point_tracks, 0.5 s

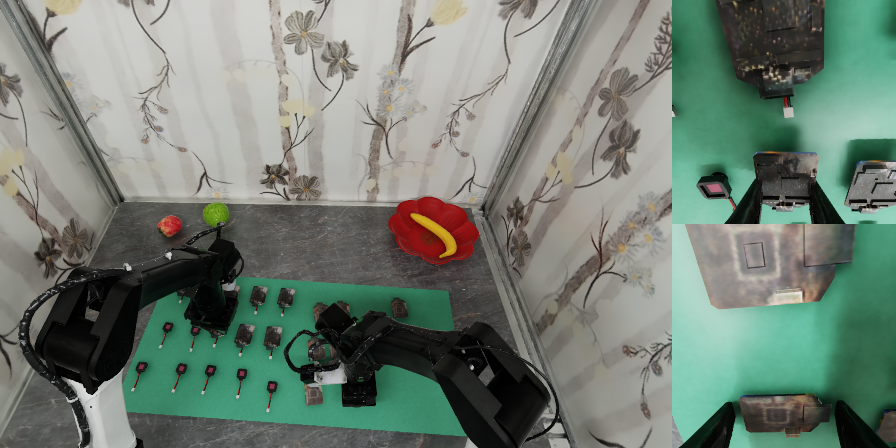R 43 354 839, -2 67 74, -4 -74 67, 70. L -278 244 907, -5 70 71, 99 15 -7, 33. Camera 874, 4 -67 -74
0: (359.6, 364.4, 0.750)
1: (357.3, 408.4, 0.809)
2: (354.4, 366.1, 0.869)
10: (208.6, 299.1, 0.822)
11: (228.7, 329.6, 0.906)
12: (207.0, 325.8, 0.909)

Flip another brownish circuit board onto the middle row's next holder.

0: (359.7, 362.8, 0.745)
1: (356.9, 400.3, 0.813)
2: (354.9, 370.8, 0.855)
10: (207.9, 297.4, 0.817)
11: (232.3, 328.9, 0.900)
12: (202.3, 323.7, 0.905)
